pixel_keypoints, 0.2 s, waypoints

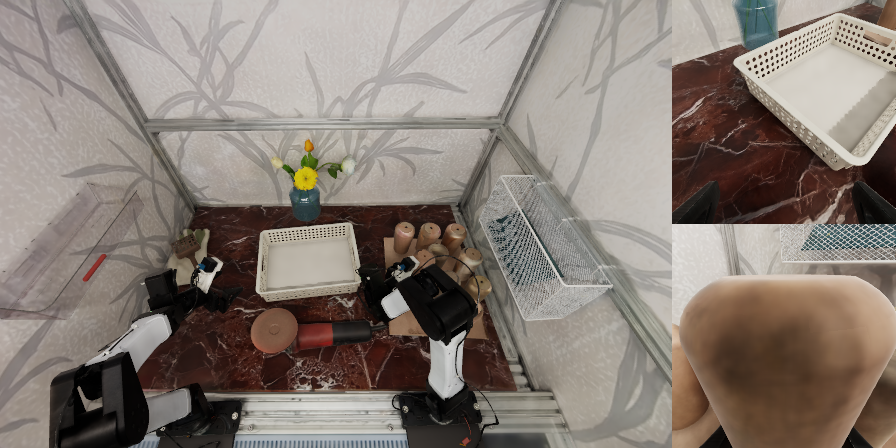R 260 152 886, 84 -39 38, 54 64 -55, 57. L -326 175 840, 53 -23 81, 80 44 -40, 95. Camera 878, -1 -65 -76

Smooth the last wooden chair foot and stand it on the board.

R552599501577566491585577515 L355613500407603498380571502
